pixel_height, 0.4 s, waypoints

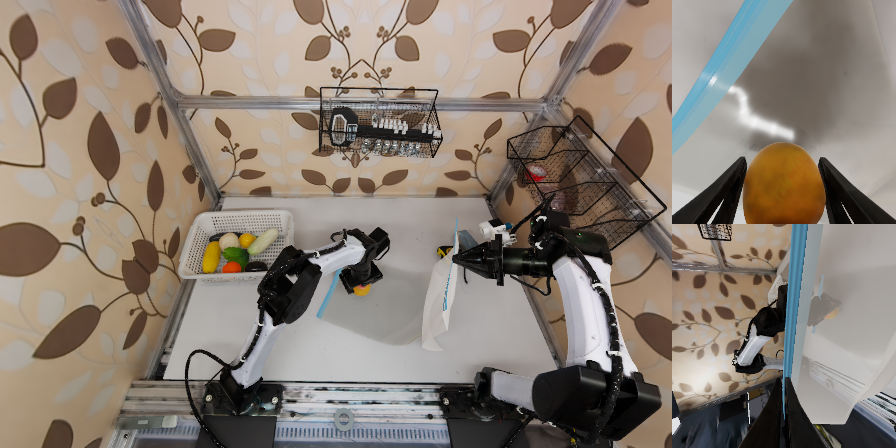R 277 565 358, -86 41 31, 38 91 -16, 3. L 79 859 443, 7 100 2, 90 -7 43, 73. Camera 889, 0 78 63, 100 0 0

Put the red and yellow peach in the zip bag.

R459259323500500500497 L361285033500500501515
